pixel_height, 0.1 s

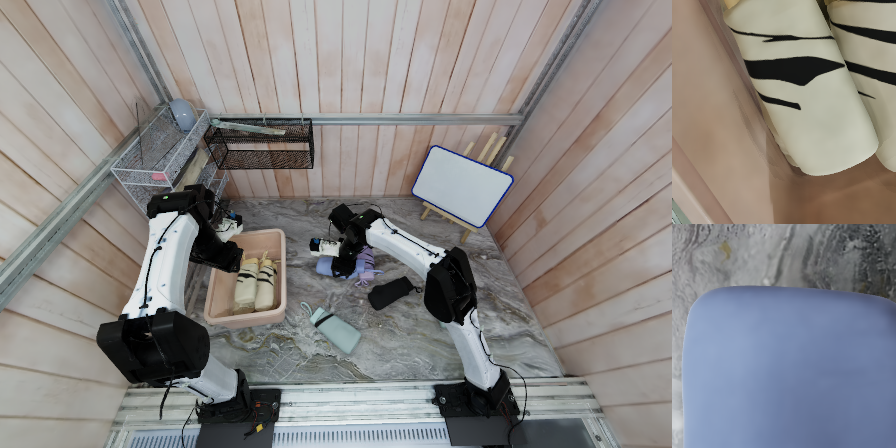R 3 721 406, -35 94 -4, 15 9 98, 48. L -300 586 336, -1 100 6, 96 3 -29, 65. Camera 800, 0 77 63, 100 0 0

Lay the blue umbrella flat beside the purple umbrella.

R356253104507554493456 L224265214500500500499
